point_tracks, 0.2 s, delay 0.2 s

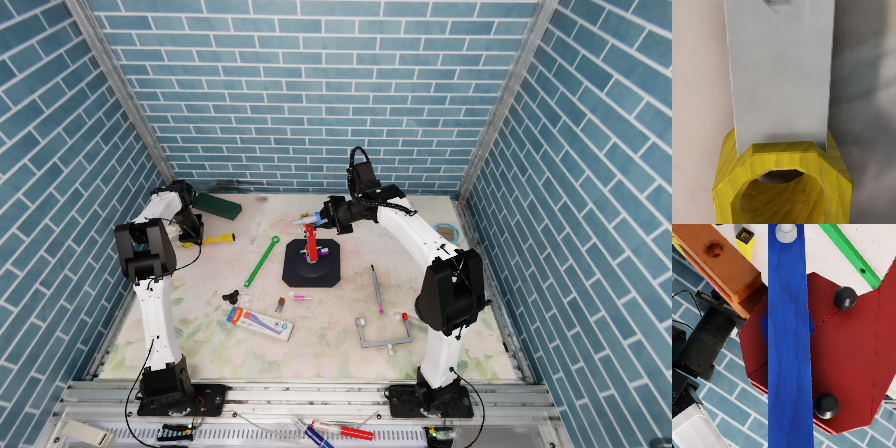R -52 -2 817, -79 26 56, 24 97 -11, 13. L -483 61 1054, -5 58 81, -19 -80 57, 14. Camera 861, 1 -65 -76
0: (353.1, 210.8, 0.750)
1: (315.6, 217.4, 0.819)
2: (318.4, 229.2, 0.815)
10: (186.8, 221.0, 0.956)
11: (199.3, 237.2, 1.063)
12: (198.6, 245.3, 1.044)

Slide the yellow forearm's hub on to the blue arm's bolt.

0: (353.1, 210.9, 0.750)
1: (316.1, 219.7, 0.818)
2: (317.8, 226.8, 0.816)
10: (181.5, 213.1, 0.911)
11: (195.8, 230.9, 1.016)
12: (195.3, 236.0, 1.006)
